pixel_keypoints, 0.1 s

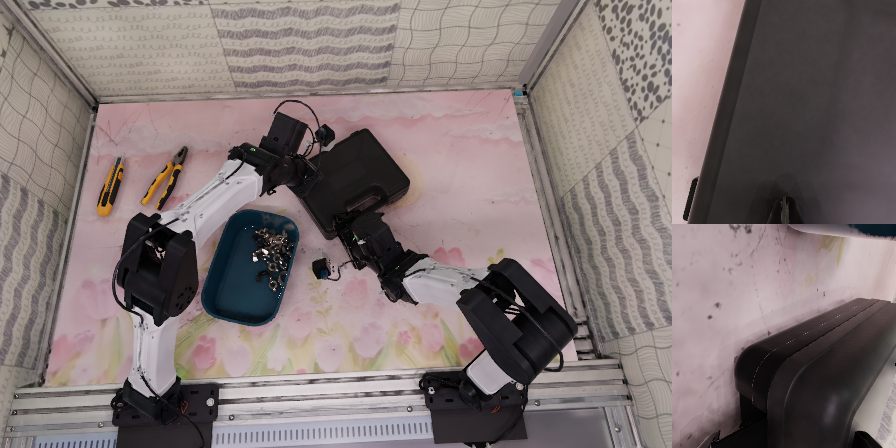R 18 11 942, -44 -35 82, -36 -77 -53, 67. L -56 -108 957, 35 -2 94, 70 67 -24, 0. Camera 924, 0 -38 -92

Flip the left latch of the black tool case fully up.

R536542505517533504504494516 L451433516477452515469440517
